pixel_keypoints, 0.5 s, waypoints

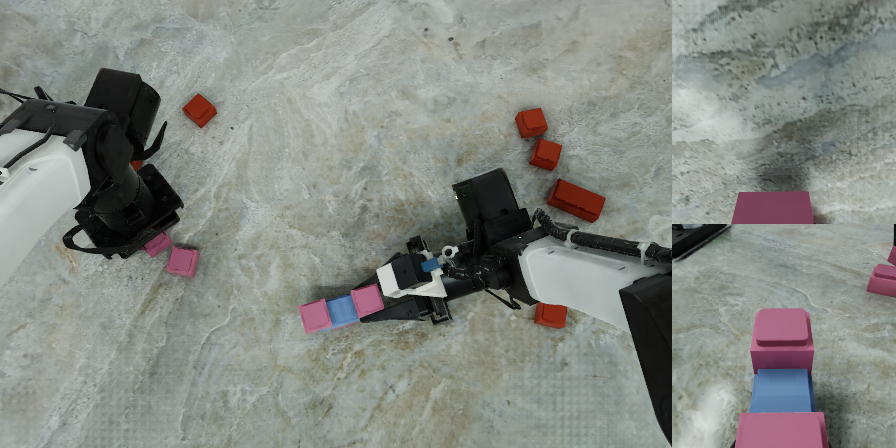R 38 94 709, -92 34 21, -27 -92 29, 31. L -229 14 730, -1 36 93, 76 -60 24, 30. Camera 742, 0 -29 -96

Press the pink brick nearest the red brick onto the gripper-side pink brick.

R627569500533628506529605494 L335496322373541349356554361
